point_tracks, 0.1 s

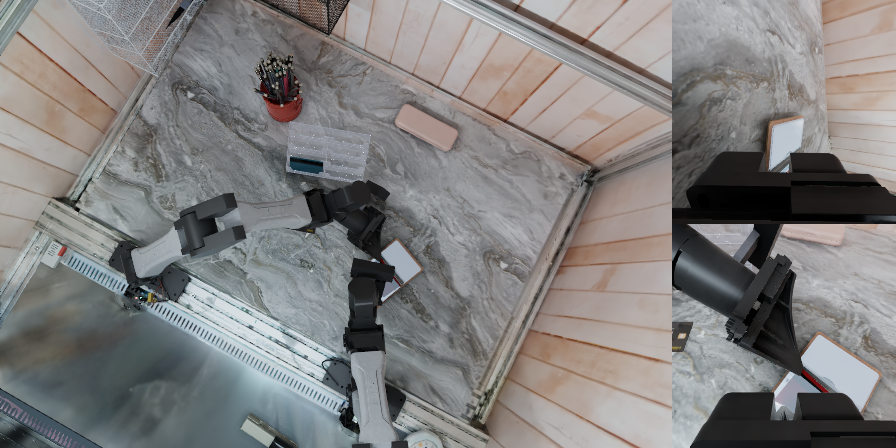R 77 133 1153, 16 -60 79, 98 20 -4, 0. L 101 81 1158, 75 52 42, 31 28 -91, 2. Camera 1182, 0 -13 -99
0: (361.7, 314.0, 1.058)
1: (363.2, 276.8, 1.153)
2: (371.2, 278.5, 1.152)
10: (340.6, 232.0, 1.108)
11: (378.2, 258.2, 1.148)
12: (374.7, 255.2, 1.168)

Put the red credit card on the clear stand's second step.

0: (360.9, 314.6, 1.063)
1: (361.5, 278.4, 1.160)
2: (369.4, 280.0, 1.159)
10: (343.0, 230.6, 1.109)
11: (381.1, 256.2, 1.148)
12: (378.0, 253.5, 1.166)
